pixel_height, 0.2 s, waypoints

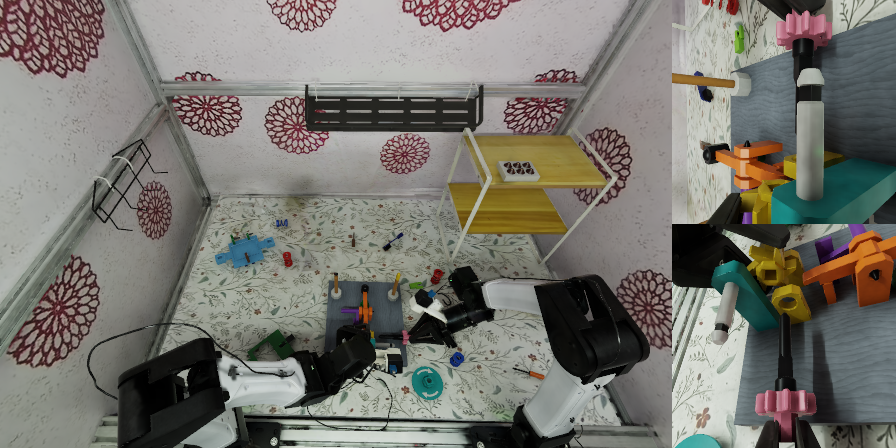R 188 782 291, -84 50 -20, 1 39 92, 12. L 62 757 284, 45 59 67, -3 76 -65, 39. Camera 833, -1 76 65, 100 1 0

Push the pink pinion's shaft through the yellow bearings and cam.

R414337051500500500488 L363337075498499500461
